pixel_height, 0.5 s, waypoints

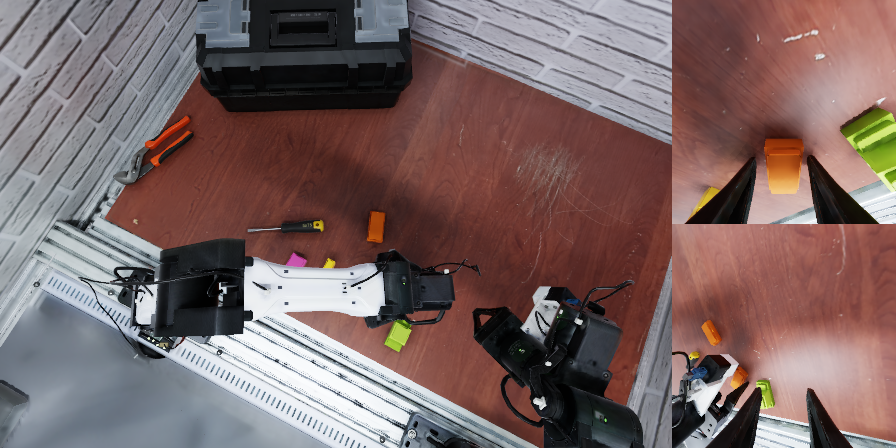R 256 647 -27, -10 91 39, 70 35 -62, 44. L 67 741 20, -1 100 0, 34 0 -94, 50. Camera 754, -1 97 22, 100 1 0

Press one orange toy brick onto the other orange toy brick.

R488323108500500500501 L372297009500499499450
